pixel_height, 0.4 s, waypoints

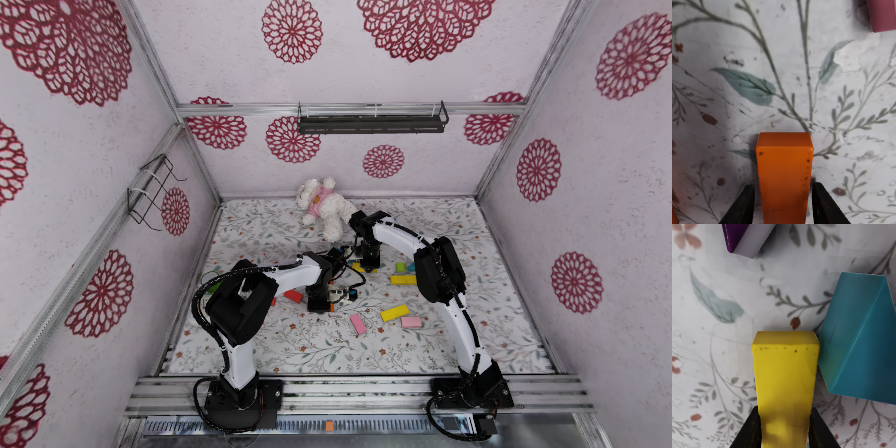R 107 869 525, 0 100 1, 8 -1 100, 29. L -59 869 377, 0 100 0, 1 0 -100, 41. Camera 887, -1 77 64, 100 1 0

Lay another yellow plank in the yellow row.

R369262048499500500493 L320302048500500500501
